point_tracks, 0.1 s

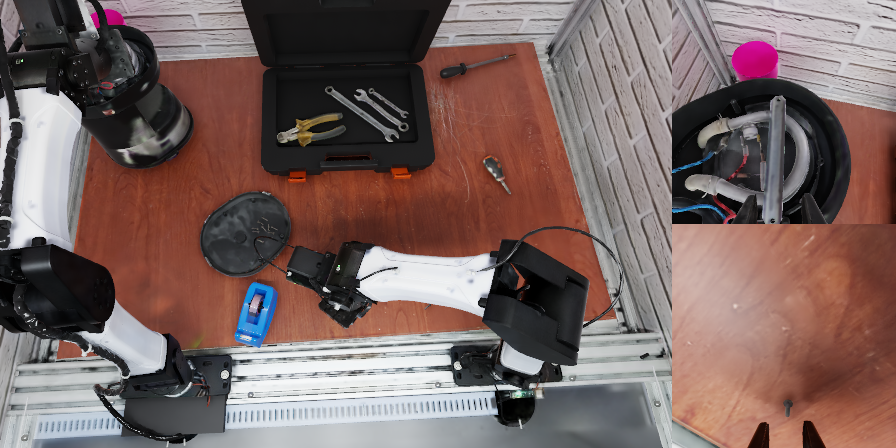R 24 155 824, 0 36 93, 61 -74 28, 18. L -380 -281 695, -23 -46 86, 96 -27 11, 24. Camera 856, 1 -35 -94
0: (350.3, 290.3, 0.712)
1: (342.5, 311.3, 0.818)
2: (354.4, 295.7, 0.829)
10: (84.6, 63.1, 0.592)
11: (118.8, 50.6, 0.697)
12: (91.3, 56.6, 0.692)

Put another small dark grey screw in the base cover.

0: (349.7, 291.0, 0.724)
1: (341.1, 311.3, 0.830)
2: (353.1, 295.6, 0.841)
10: (84.7, 63.2, 0.592)
11: (118.6, 50.7, 0.697)
12: (91.5, 56.6, 0.692)
